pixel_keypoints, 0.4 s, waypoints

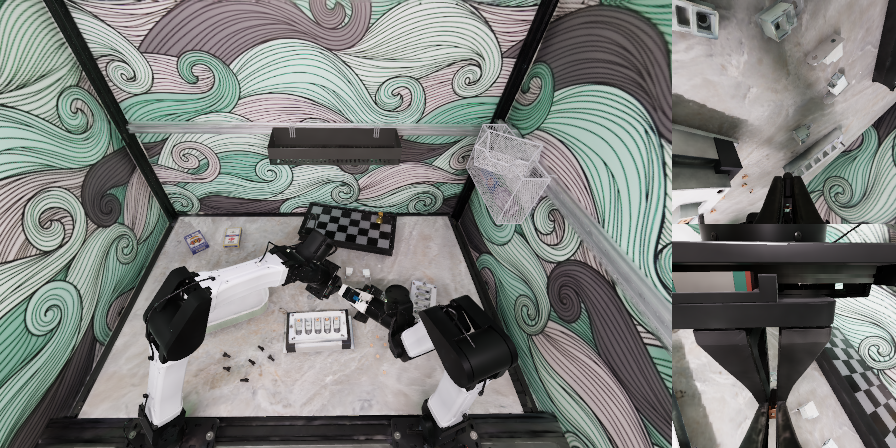R 28 190 850, -73 -32 60, 50 -85 15, 6. L 7 181 864, 52 41 75, 49 -86 13, 7. Camera 854, 1 -69 -72

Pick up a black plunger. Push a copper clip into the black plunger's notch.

R545631494508604495512596493 L479574500504587500500595501
